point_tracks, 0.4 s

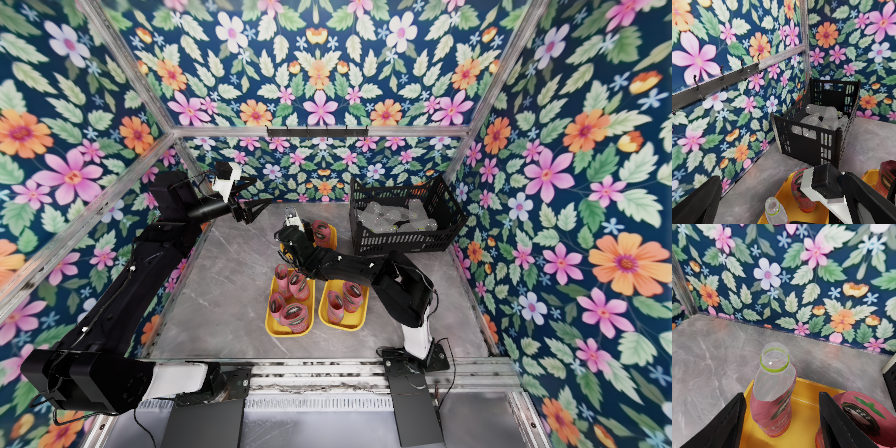R -147 2 755, -28 -55 79, 96 -25 16, 54. L -210 -91 574, 78 -40 48, 59 71 -38, 84. Camera 803, 0 -63 -78
0: (299.9, 245.5, 0.660)
1: (285.1, 227.0, 0.749)
2: (305.3, 222.0, 0.761)
10: (213.1, 206.8, 0.517)
11: (268.4, 203.8, 0.554)
12: (251.1, 179.1, 0.594)

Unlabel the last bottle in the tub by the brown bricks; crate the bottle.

0: (296.5, 245.2, 0.653)
1: (282.0, 226.4, 0.741)
2: (302.6, 221.8, 0.754)
10: (210.7, 225.4, 0.535)
11: (264.2, 227.2, 0.559)
12: (252.2, 196.3, 0.596)
